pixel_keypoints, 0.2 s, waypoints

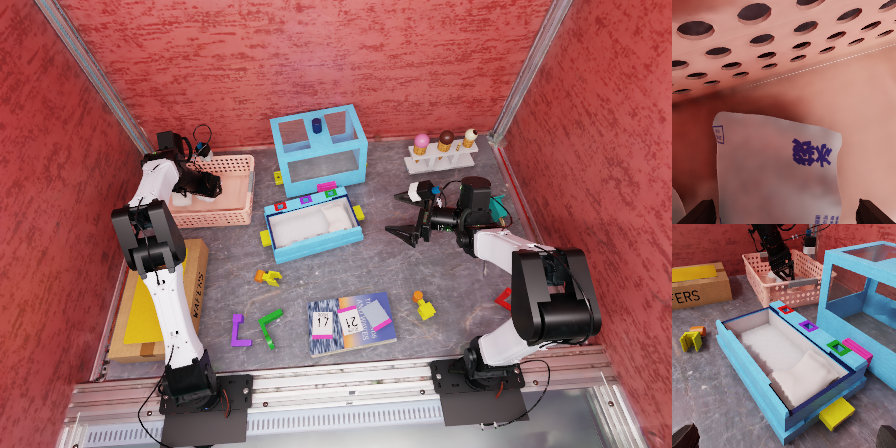R 143 -27 860, -92 -13 36, 31 -82 49, 88. L -387 -107 1078, 13 14 98, 97 17 -15, 70. Camera 887, -2 -53 -85

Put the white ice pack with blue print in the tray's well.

R610493500554513498564455502 L353434513389450513359443512
